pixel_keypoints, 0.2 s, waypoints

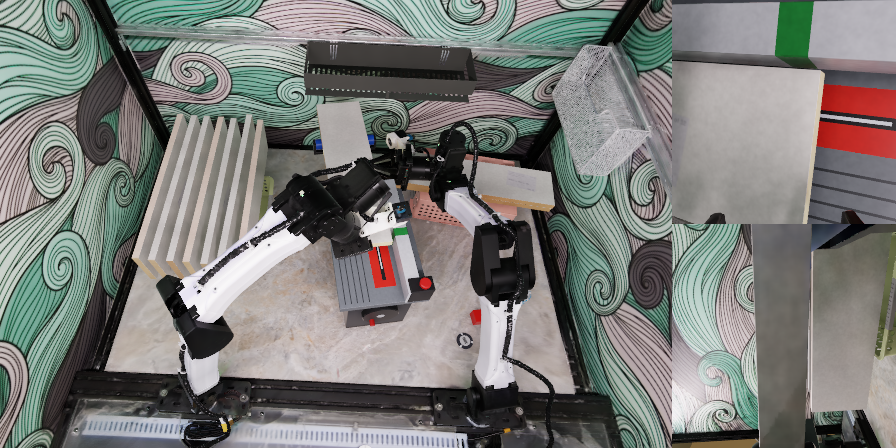R 83 -136 960, -100 -4 1, -1 55 83, 15. L 43 21 794, 29 17 94, 23 94 -24, 50. Camera 1000, 2 -51 -86

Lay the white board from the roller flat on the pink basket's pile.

R587410475536402480535411468 L505500500526543499518489501
